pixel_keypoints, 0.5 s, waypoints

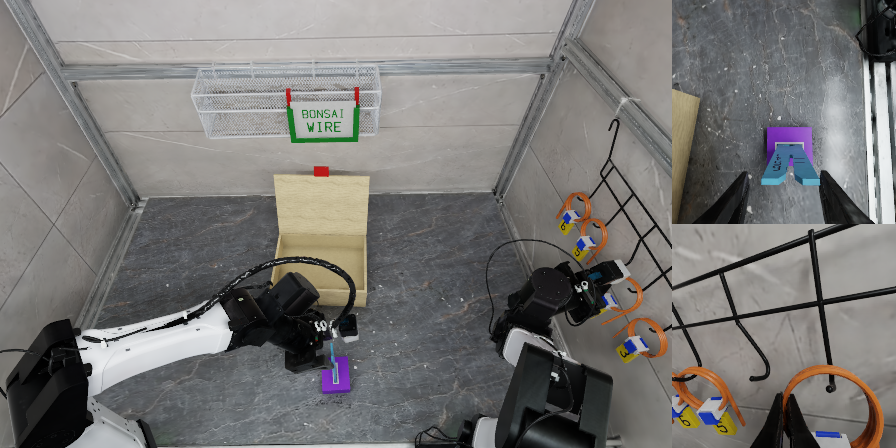R 513 104 725, 96 -27 10, 29 84 -45, 6. L -19 253 772, 56 50 66, 5 78 -63, 55. Camera 885, -1 -65 -76

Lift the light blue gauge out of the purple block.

R714616503768580500775595504 L457666513496725506494666512
